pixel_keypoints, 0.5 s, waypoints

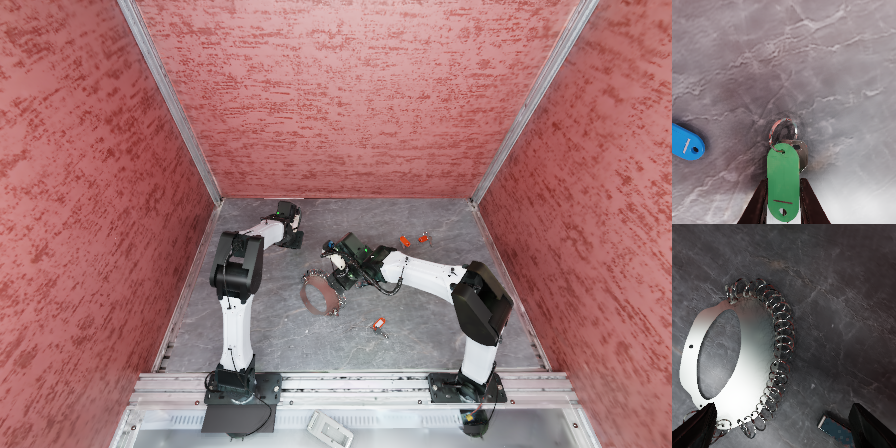R 13 166 881, -39 30 87, 66 -57 49, 87. L -167 71 1049, 5 25 97, 98 15 -9, 20. Camera 883, 1 -63 -77

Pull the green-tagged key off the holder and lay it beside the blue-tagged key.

R520568501492594499515559504 L451513518461522517456522516
